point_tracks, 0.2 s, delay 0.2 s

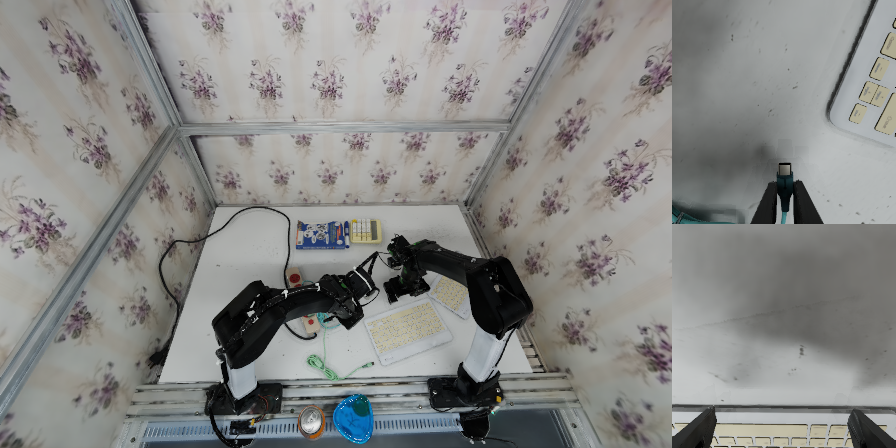R 226 247 927, -1 70 71, 95 -22 23, 90. L 40 295 875, 16 52 84, 63 60 -50, 9. Camera 892, 1 -65 -76
0: (409.9, 277.3, 0.841)
1: (388.2, 301.9, 0.914)
2: (417.2, 292.6, 0.939)
10: (343.2, 306.1, 0.775)
11: (351.4, 319.9, 0.868)
12: (345.5, 312.9, 0.883)

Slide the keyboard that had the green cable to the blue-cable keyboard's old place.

0: (421.5, 272.9, 0.832)
1: (399.3, 298.7, 0.904)
2: (427.5, 288.0, 0.932)
10: (343.2, 306.1, 0.775)
11: (350.4, 318.8, 0.870)
12: (346.3, 314.0, 0.880)
